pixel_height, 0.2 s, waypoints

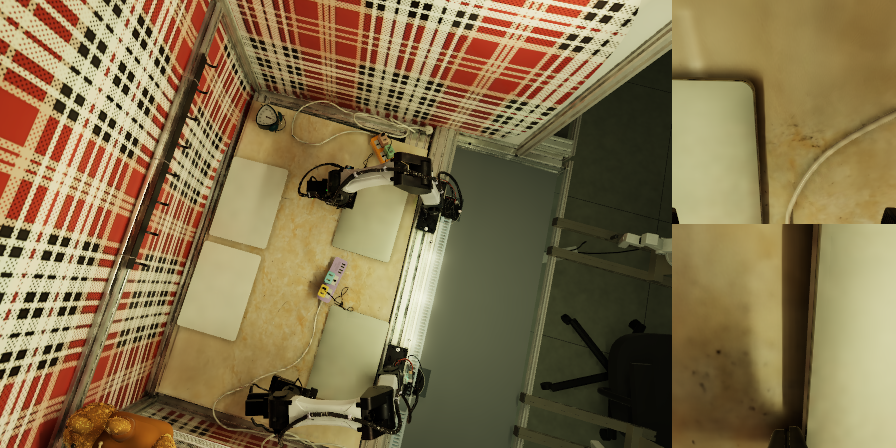R 23 1389 324, 9 100 -1, 96 -9 -27, 2. L -127 1283 -292, 6 100 -1, -95 6 29, 92. Camera 1406, 0 98 17, 100 0 0

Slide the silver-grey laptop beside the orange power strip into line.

R348207010495500494501 L295389122500500500501
